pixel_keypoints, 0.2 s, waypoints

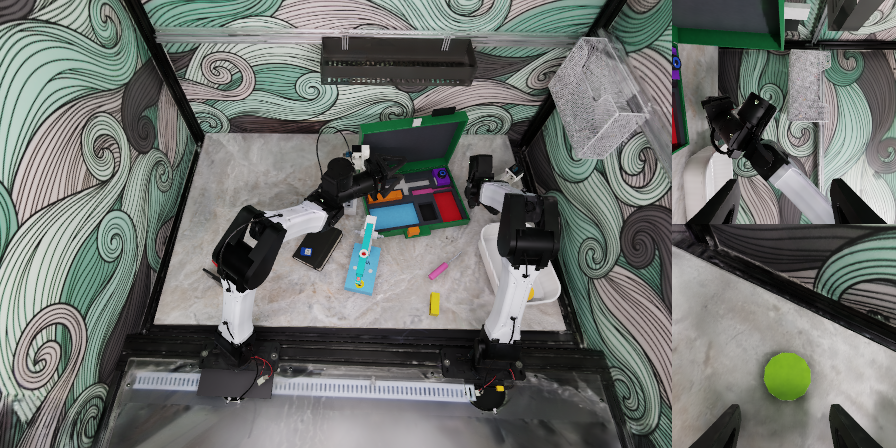R 507 -86 1113, 67 1 74, 49 75 -45, 62. L 164 -139 904, 91 -37 20, -2 -51 -86, 61. Camera 956, -1 -51 -86

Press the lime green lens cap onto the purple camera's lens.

R648454499653442500672474496 L522443500566401496562434503
